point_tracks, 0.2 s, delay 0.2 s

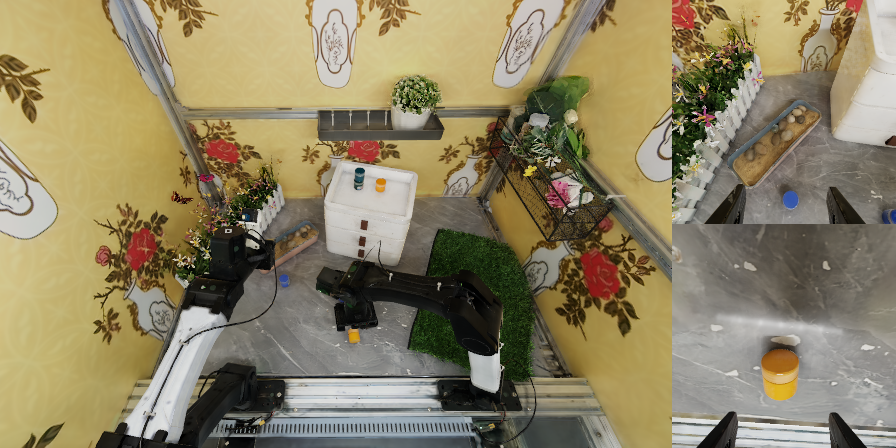R 55 294 799, 4 71 70, 99 -11 6, 61. L -193 46 743, 13 -35 93, 99 10 -10, 51. Camera 875, -1 -65 -76
0: (355.9, 305.5, 0.715)
1: (341.3, 328.8, 0.796)
2: (369.4, 324.9, 0.801)
10: (243.6, 262.9, 0.632)
11: (276.4, 242.7, 0.740)
12: (250.5, 239.8, 0.747)

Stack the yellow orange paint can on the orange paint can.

0: (354.6, 314.6, 0.751)
1: (340.2, 335.8, 0.833)
2: (367.3, 332.2, 0.838)
10: (243.6, 262.9, 0.632)
11: (276.5, 242.8, 0.740)
12: (250.4, 239.9, 0.747)
